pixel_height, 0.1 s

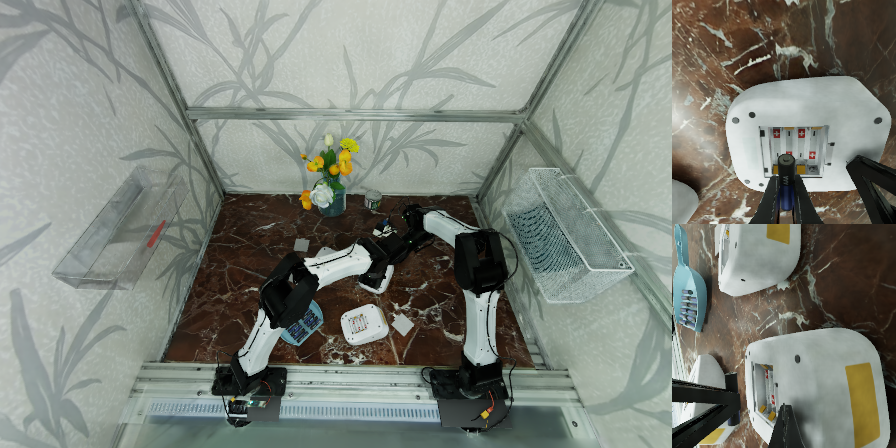R 163 829 494, -67 71 -21, 43 61 67, 0. L 127 825 439, 14 95 29, 43 -32 84, 10. Camera 892, 0 78 62, 100 0 0

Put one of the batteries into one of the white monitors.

R384263050501500495500 L374276063501500499496
